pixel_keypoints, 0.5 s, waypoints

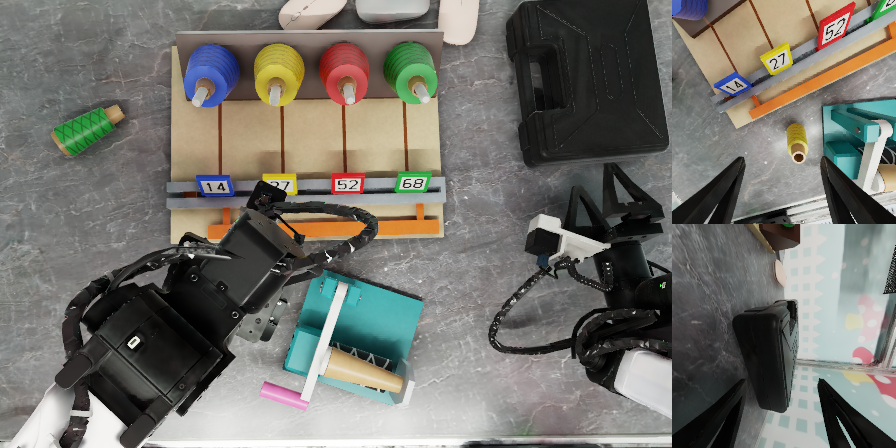R 348 -53 663, -13 -94 31, 10 -32 -94, 71. L -110 54 565, 0 -17 99, 90 43 8, 77. Camera 719, 3 -10 -99

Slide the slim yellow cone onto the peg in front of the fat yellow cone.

R785570500740459497778420503 L402612561453640542384568559
